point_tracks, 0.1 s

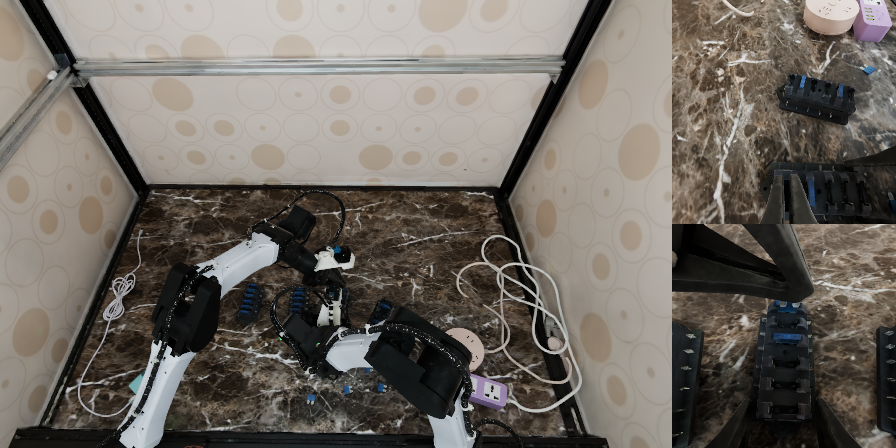R -4 234 966, 17 -20 97, 98 13 -15, 46. L 11 147 977, 76 53 38, -21 75 -63, 4. Camera 929, -1 -62 -79
0: (324.6, 343.0, 0.850)
1: (321.2, 316.9, 0.971)
2: (347.7, 321.4, 0.961)
10: (302.2, 259.6, 0.931)
11: (339.5, 287.4, 0.969)
12: (341.5, 279.2, 0.984)

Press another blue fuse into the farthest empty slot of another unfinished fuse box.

0: (324.5, 343.0, 0.850)
1: (322.4, 317.1, 0.971)
2: (346.5, 321.2, 0.961)
10: (301.0, 261.6, 0.929)
11: (338.8, 288.6, 0.968)
12: (340.6, 281.7, 0.980)
